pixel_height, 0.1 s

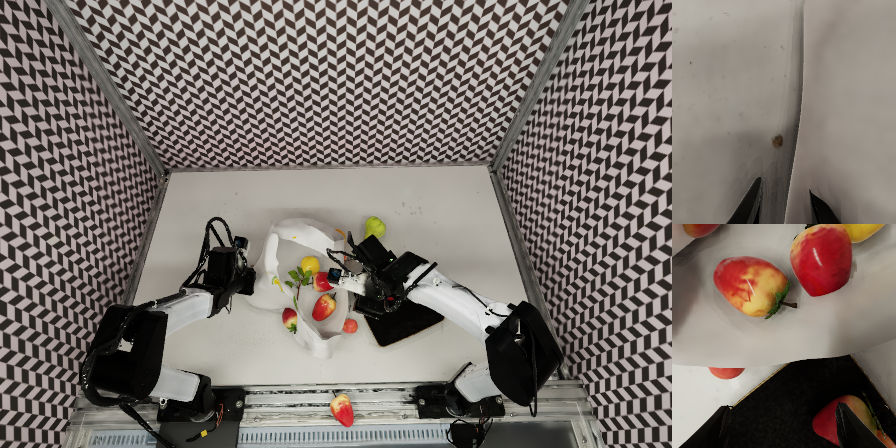R 52 876 341, -29 94 14, 25 -7 97, 69. L -267 943 440, 13 78 61, 98 -1 -19, 29. Camera 978, -2 84 54, 100 2 0

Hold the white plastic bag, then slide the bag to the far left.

R348297108504444482499 L247275029499499501499
